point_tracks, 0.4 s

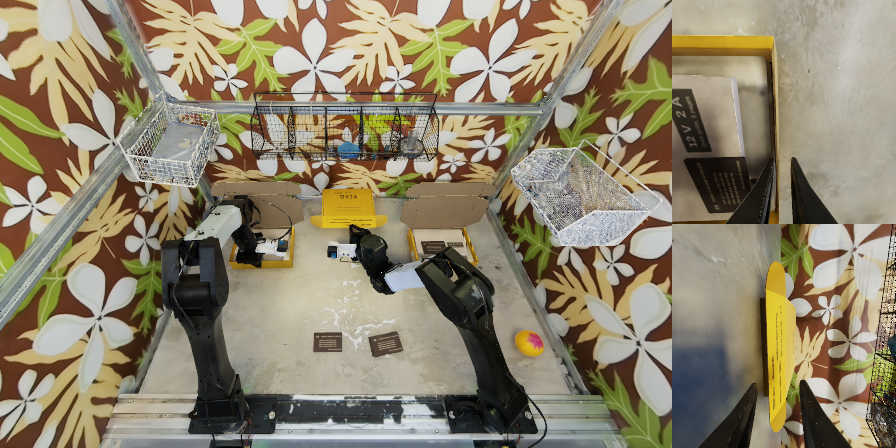R 60 29 930, -30 -55 78, 0 -81 -58, 40. L -252 124 869, 10 65 76, 3 76 -65, 18. Camera 802, 0 -63 -77
0: (366.6, 254.6, 0.837)
1: (352.8, 239.2, 0.947)
2: (353.4, 225.5, 0.912)
10: (245.5, 239.9, 0.778)
11: (257.5, 267.1, 0.856)
12: (259.4, 257.1, 0.881)

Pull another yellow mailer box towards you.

0: (366.5, 254.8, 0.838)
1: (352.8, 239.6, 0.949)
2: (353.3, 225.9, 0.915)
10: (245.5, 238.8, 0.779)
11: (258.2, 263.1, 0.865)
12: (259.1, 257.8, 0.878)
